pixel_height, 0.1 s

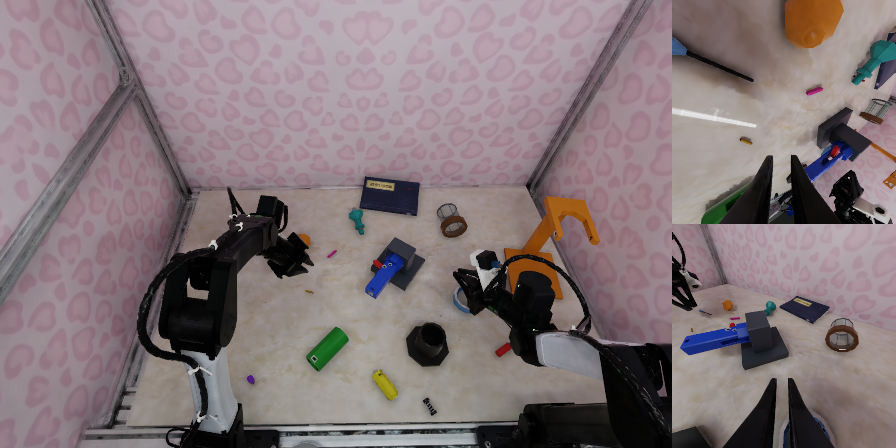R 296 754 455, -51 32 80, 84 -3 55, 12. L -79 795 507, 51 84 17, 66 -51 56, 20. Camera 871, 0 78 63, 100 0 0

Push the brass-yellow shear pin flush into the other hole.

R460275117500500500499 L305276055469480504499
